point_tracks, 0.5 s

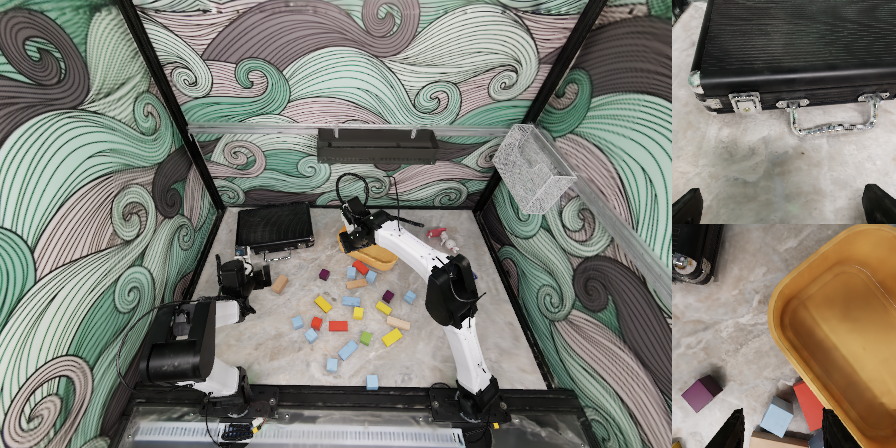R 51 67 938, -19 26 95, 93 -26 25, 45. L -282 154 937, -3 -29 96, 100 -8 0, 93. Camera 886, 0 -66 -76
0: (360.3, 236.0, 0.824)
1: (342.0, 246.2, 0.929)
2: (359.4, 240.9, 0.946)
10: (243.2, 287.0, 0.822)
11: (270.2, 267.7, 0.937)
12: (237.2, 270.5, 0.937)

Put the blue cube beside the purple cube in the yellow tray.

0: (351.6, 259.1, 0.841)
1: (341.4, 264.9, 0.957)
2: (360.6, 266.0, 0.954)
10: (243.2, 287.0, 0.822)
11: (270.2, 267.7, 0.937)
12: (237.2, 270.4, 0.937)
